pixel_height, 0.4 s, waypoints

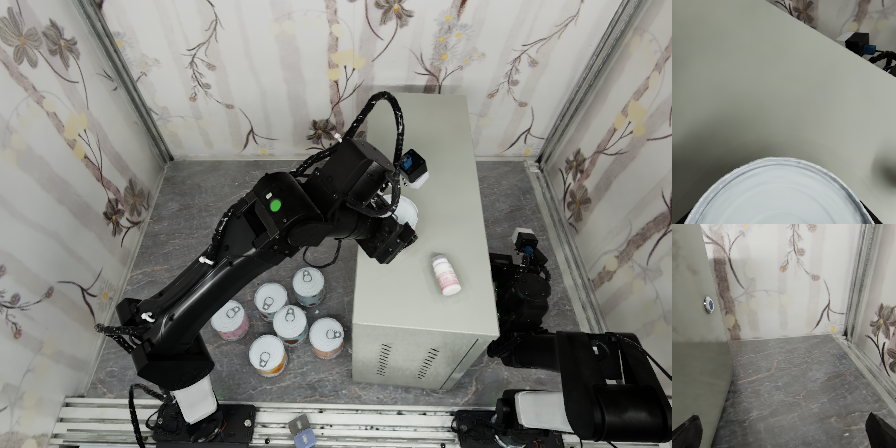R 353 762 465, 14 8 99, 99 3 -15, 94. L 81 535 365, 59 70 40, 55 1 -84, 74. Camera 926, -2 83 56, 100 2 0

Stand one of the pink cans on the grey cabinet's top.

R504242164 L393224388498500502488
